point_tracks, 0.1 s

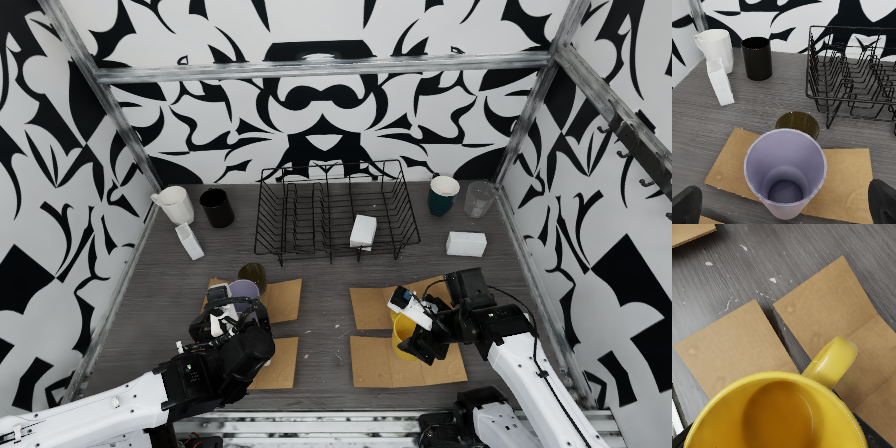R 157 226 752, -51 30 81, 45 -71 55, 79. L -212 173 733, -20 -50 84, 98 -18 12, 95. Camera 868, -3 -62 -78
0: (453.8, 326.4, 0.655)
1: (401.9, 351.4, 0.725)
2: (417.4, 310.8, 0.779)
10: (230.4, 354.6, 0.632)
11: (261.4, 301.8, 0.740)
12: (205.4, 313.5, 0.727)

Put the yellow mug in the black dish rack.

0: (453.6, 320.5, 0.646)
1: (398.9, 341.5, 0.716)
2: (412.6, 304.6, 0.764)
10: (230.3, 354.5, 0.632)
11: (261.3, 301.7, 0.740)
12: (205.3, 313.4, 0.726)
